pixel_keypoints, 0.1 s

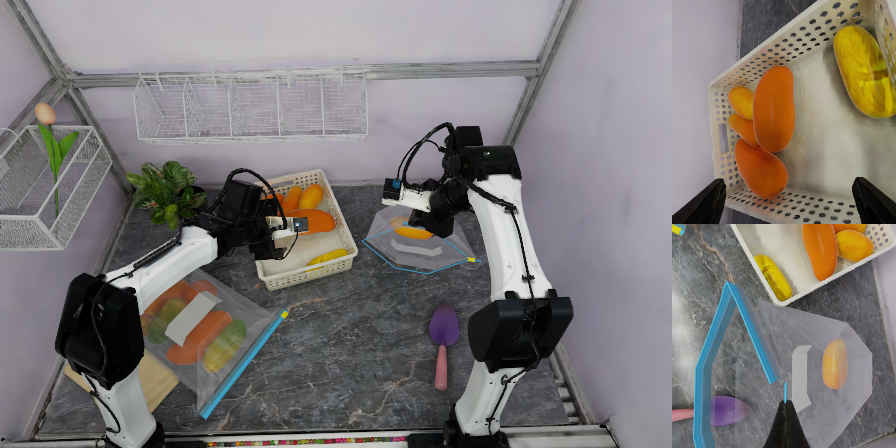R 163 -3 791, -39 35 85, 22 -86 46, 1. L -136 13 923, 38 0 92, 10 99 -4, 88. Camera 875, -1 -63 -77

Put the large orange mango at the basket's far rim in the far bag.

R616464501577505500578496497 L421490583453534556450469577
